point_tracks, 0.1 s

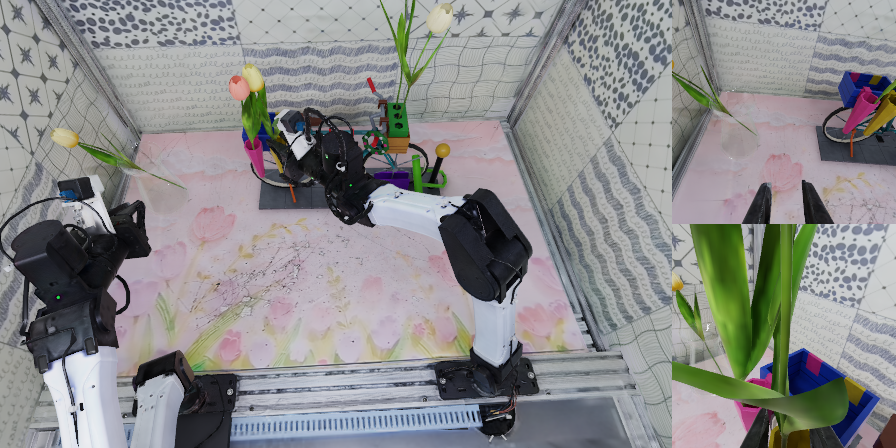R -123 -176 792, -76 -53 37, 64 -71 30, 22. L -348 -25 655, -1 -65 76, 99 -11 -9, 18. Camera 858, -1 -51 -86
0: (319.9, 166.8, 0.748)
1: (269.5, 145.7, 0.786)
2: (283.5, 132.6, 0.799)
10: (100.7, 260.6, 0.565)
11: (143.0, 208.4, 0.654)
12: (122.1, 210.9, 0.657)

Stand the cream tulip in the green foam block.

0: (321.7, 164.2, 0.733)
1: (269.7, 141.0, 0.766)
2: (284.1, 127.7, 0.779)
10: (100.8, 260.7, 0.565)
11: (143.4, 208.4, 0.654)
12: (121.9, 211.1, 0.657)
